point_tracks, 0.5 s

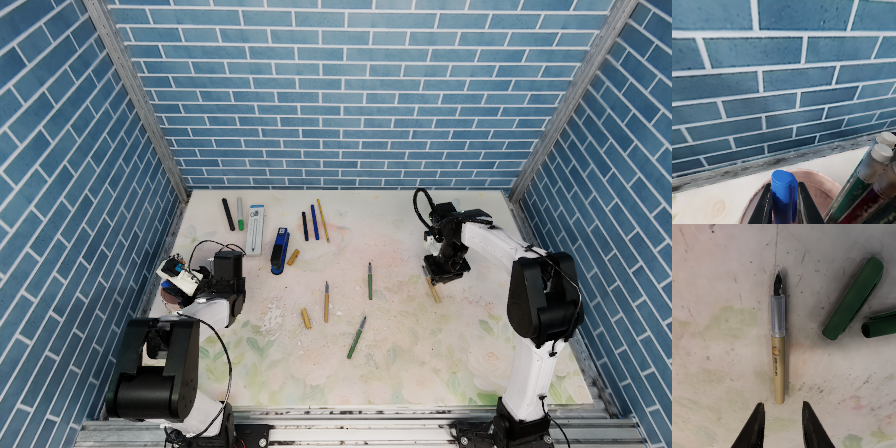R 282 155 958, -2 64 77, 98 -16 15, 24. L -398 151 840, -95 -7 32, 25 -76 59, 16. Camera 888, 1 -64 -77
0: (450.8, 255.3, 0.865)
1: (431.4, 281.8, 0.954)
2: (446.5, 278.9, 0.961)
10: (212.2, 293.3, 0.802)
11: (174.7, 280.4, 0.851)
12: (166.7, 293.5, 0.830)

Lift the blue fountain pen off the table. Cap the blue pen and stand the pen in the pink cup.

0: (450.8, 255.3, 0.866)
1: (431.6, 281.8, 0.954)
2: (446.4, 278.9, 0.961)
10: (213.7, 296.5, 0.804)
11: (174.5, 286.4, 0.848)
12: (170.0, 293.6, 0.836)
